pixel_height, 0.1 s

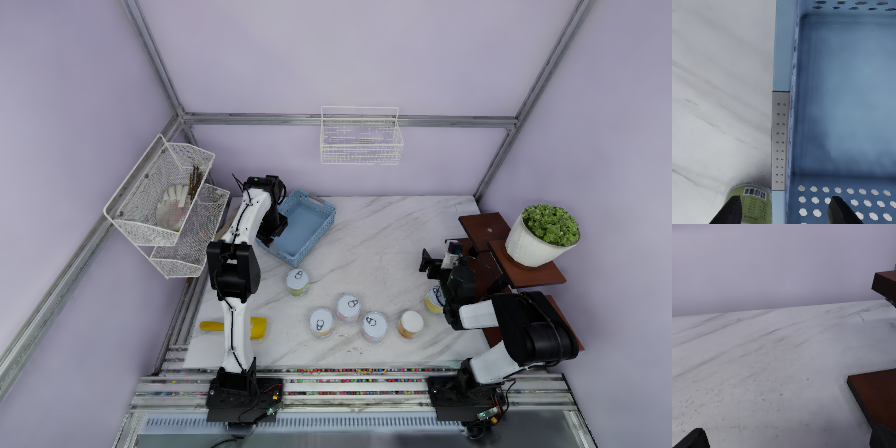R 355 773 510, 4 19 98, 100 4 -5, 88. L -208 760 554, -8 100 2, 52 2 85, 47. Camera 892, 1 77 63, 100 -1 0

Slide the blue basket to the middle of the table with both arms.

R436250123497496500500 L270242111501501501499
